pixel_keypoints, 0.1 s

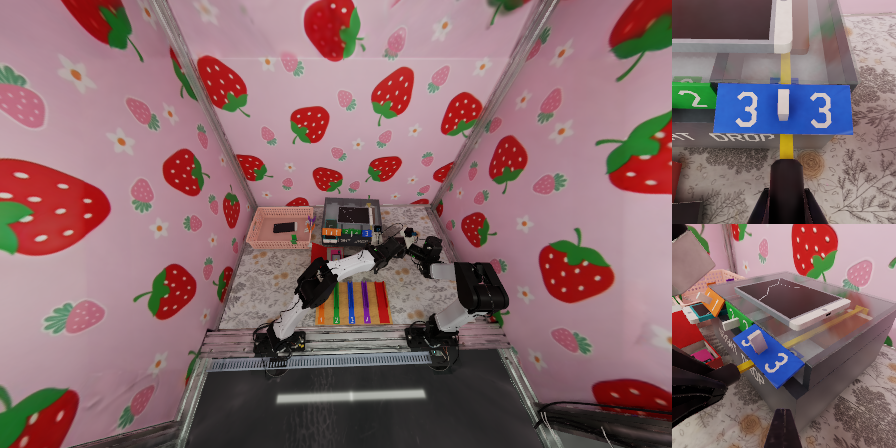R 267 74 906, -73 -42 54, 67 -57 48, 0. L 181 103 912, 4 -21 98, 100 3 -3, 20. Camera 893, 0 -63 -77

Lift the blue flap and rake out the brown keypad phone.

L540546498538536501534536500
